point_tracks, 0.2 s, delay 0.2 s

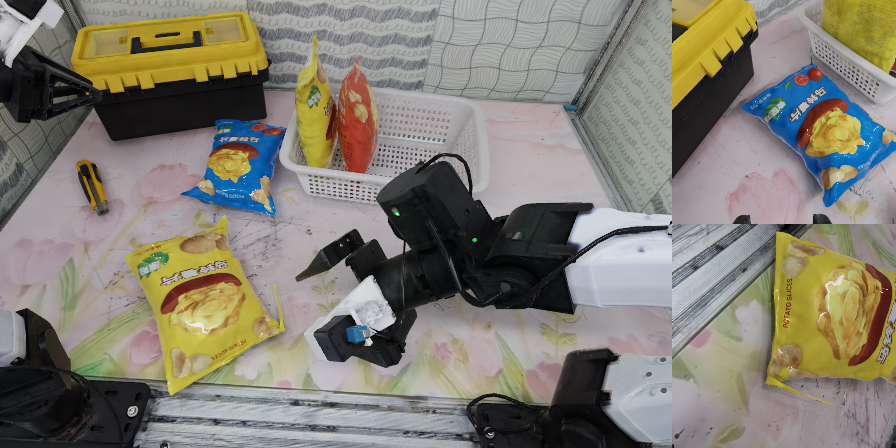R -11 103 478, -76 40 52, -48 -88 -4, 93. L -342 -184 548, 61 -12 79, 68 59 -43, 30. Camera 556, 2 -63 -77
0: (413.7, 277.8, 0.416)
1: (350.0, 351.7, 0.480)
2: (304.1, 269.3, 0.476)
10: (-31.6, 74.2, 0.453)
11: (92.8, 97.8, 0.537)
12: (77.6, 81.2, 0.558)

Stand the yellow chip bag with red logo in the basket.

0: (394.2, 281.2, 0.409)
1: (331.1, 350.0, 0.479)
2: (283.7, 268.9, 0.466)
10: (-31.0, 100.2, 0.469)
11: (91.5, 119.4, 0.541)
12: (80.9, 102.7, 0.567)
